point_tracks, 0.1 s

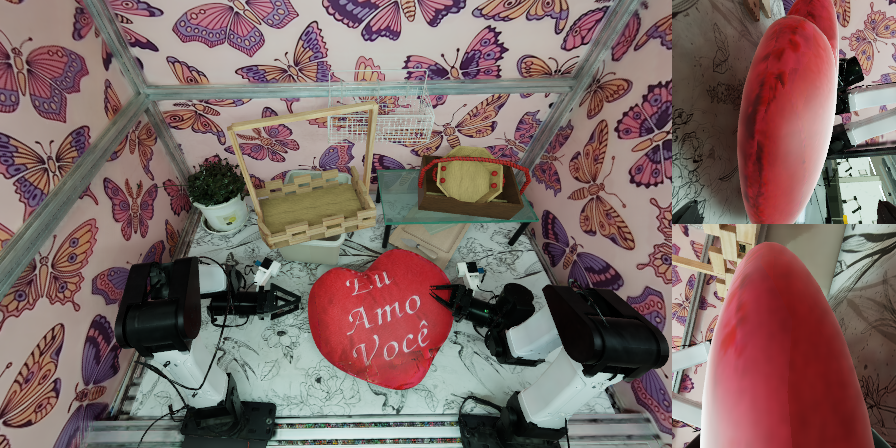R 237 176 759, -89 -29 35, 20 45 87, 60. L -101 200 754, 99 5 16, 17 -43 -89, 91. Camera 800, -1 -63 -77
0: (480.3, 312.5, 0.716)
1: (431.1, 289.5, 0.724)
2: (428.8, 297.4, 0.794)
10: (245.9, 303.3, 0.734)
11: (296.6, 299.1, 0.704)
12: (294.5, 307.7, 0.803)

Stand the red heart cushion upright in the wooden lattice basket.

0: (479.6, 314.8, 0.718)
1: (429.6, 294.7, 0.744)
2: (428.3, 299.8, 0.778)
10: (246.0, 305.0, 0.732)
11: (296.7, 300.1, 0.702)
12: (294.9, 310.2, 0.799)
